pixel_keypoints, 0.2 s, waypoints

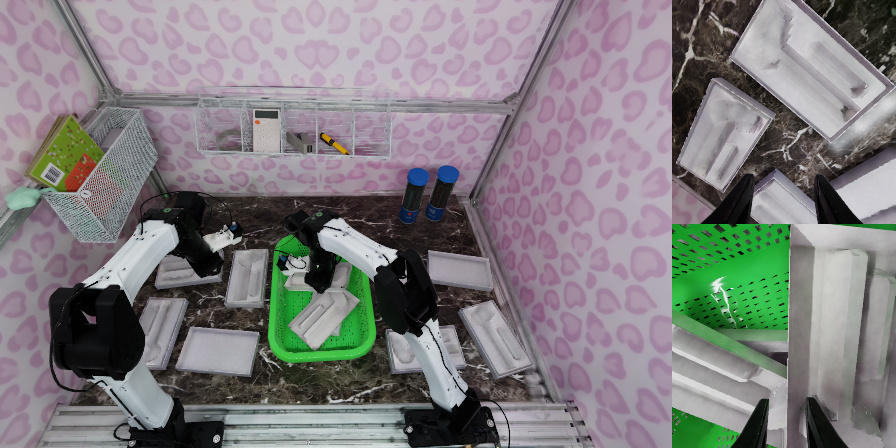R -40 169 892, -3 69 72, 20 -70 69, 25. L -329 109 864, 2 47 88, 65 66 -36, 44. Camera 876, 1 -64 -77

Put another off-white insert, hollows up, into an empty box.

R485556512484605512487585511 L359534500382572502372551498
